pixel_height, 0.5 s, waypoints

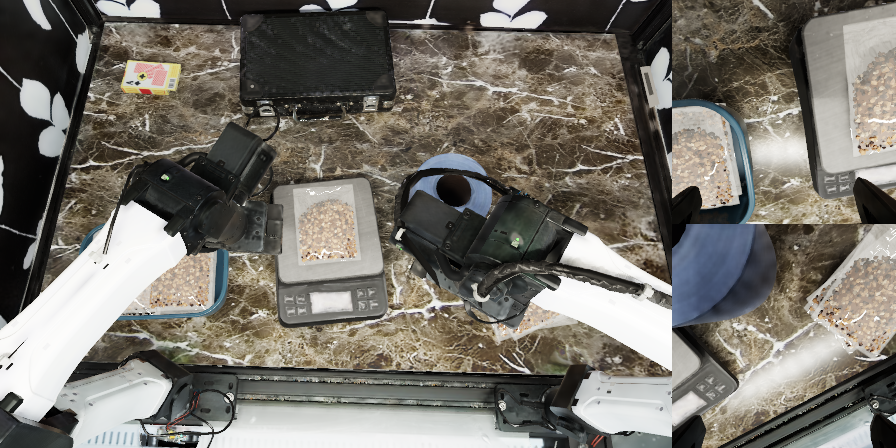R 182 631 155, 15 97 18, 86 -4 -52, 93. L -138 667 234, 0 97 23, 100 1 -7, 94. Camera 821, 1 94 35, 100 -1 0

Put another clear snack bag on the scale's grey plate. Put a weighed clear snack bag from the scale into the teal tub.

R549288130504568500501 L325216134502481499501
